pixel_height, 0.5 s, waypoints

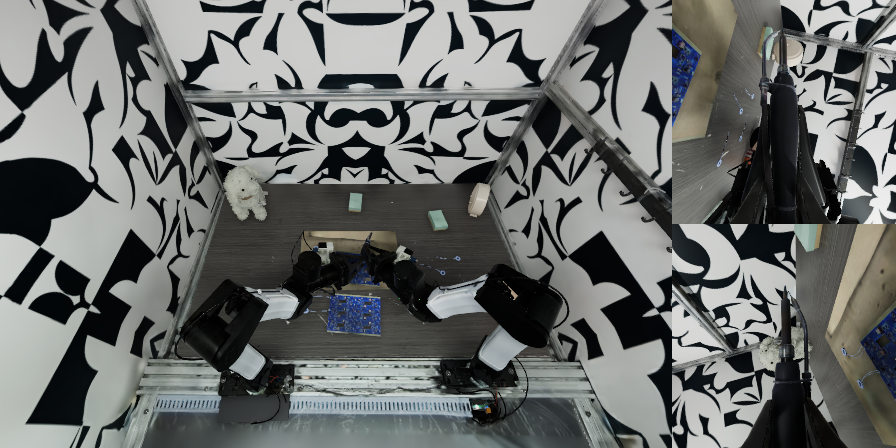R 97 754 461, -52 18 83, -7 96 -25, 23. L 71 742 414, 87 18 47, 7 -97 24, 19. Camera 900, 0 80 60, 100 0 0

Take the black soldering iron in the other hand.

R368250146500501500522 L360262158500500500481
